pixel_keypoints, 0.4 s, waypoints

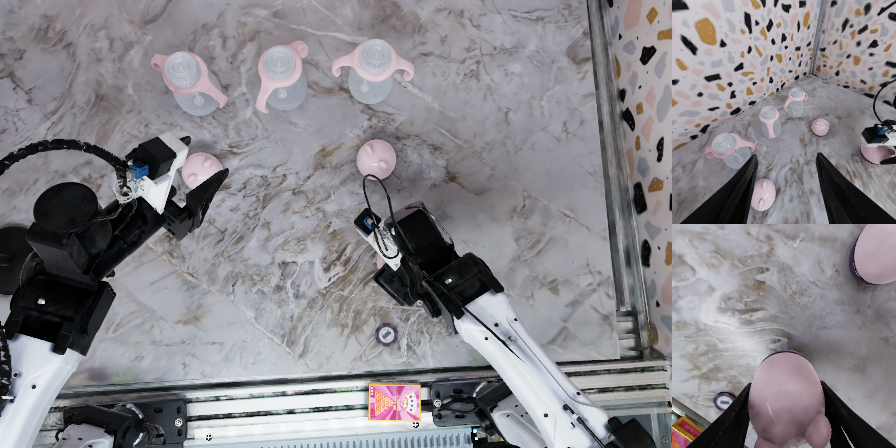R 103 60 877, -19 -5 98, 66 -74 10, 66. L -171 -80 682, 60 -66 45, 76 65 -6, 58. Camera 943, 1 -10 -99

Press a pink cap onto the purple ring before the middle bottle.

R590570486549580489579528487 L297503535390444538346388540
